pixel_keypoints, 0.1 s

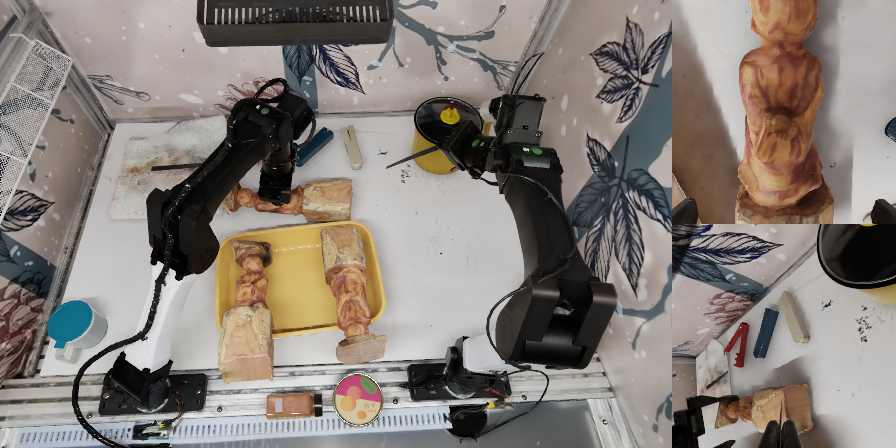R 214 -159 816, -42 -31 85, 68 52 52, 1. L -128 -92 938, -6 35 94, 7 -93 35, 90. Camera 883, 1 -50 -86

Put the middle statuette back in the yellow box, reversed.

R651400495604382495608388492 L447403494453408496447476494
